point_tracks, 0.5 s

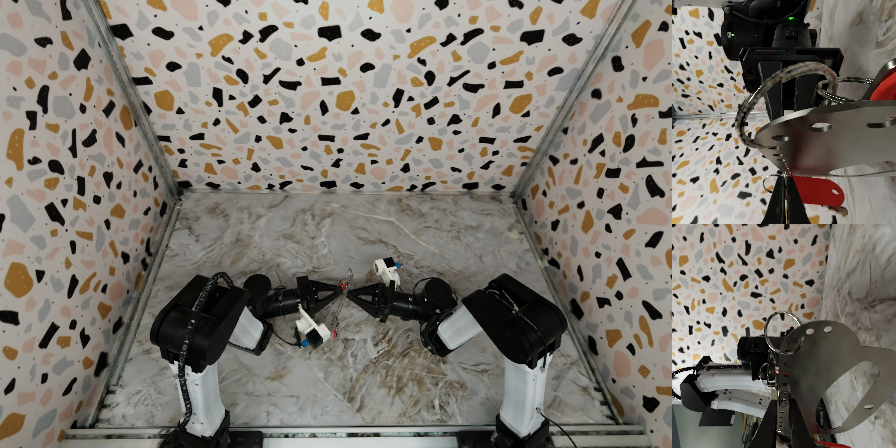R 39 164 827, -98 -18 6, -7 60 80, 9. L 3 156 831, 97 -18 15, -1 61 80, 2. Camera 875, 2 -64 -77
0: (404.4, 305.2, 0.821)
1: (353.4, 292.1, 0.816)
2: (352.1, 297.7, 0.839)
10: (285.6, 302.2, 0.813)
11: (337.1, 293.5, 0.840)
12: (337.2, 289.1, 0.822)

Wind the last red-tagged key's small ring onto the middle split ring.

0: (412.4, 306.1, 0.818)
1: (361.4, 293.6, 0.811)
2: (359.7, 299.0, 0.835)
10: (285.6, 302.2, 0.813)
11: (337.1, 293.4, 0.839)
12: (337.2, 289.4, 0.823)
